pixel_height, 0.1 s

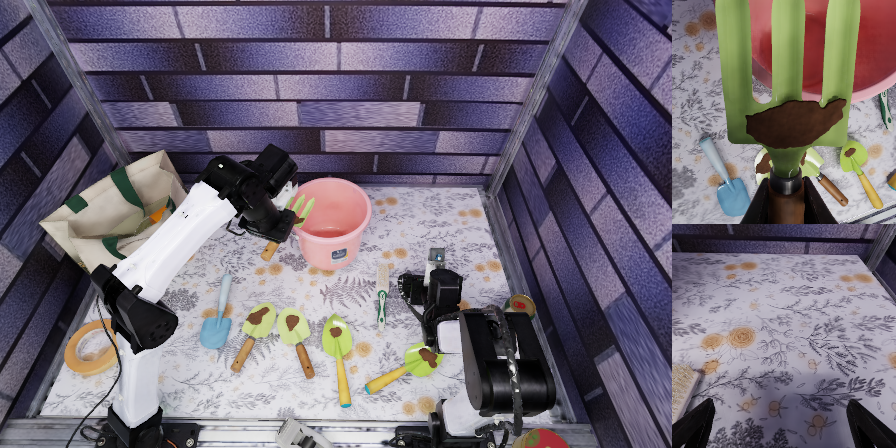R 234 821 507, 8 47 88, 100 -3 -8, 94. L -125 642 500, 15 95 28, 92 -3 -39, 23. Camera 881, 0 77 64, 100 0 0

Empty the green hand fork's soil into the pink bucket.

R428275060 L301226238503495480477
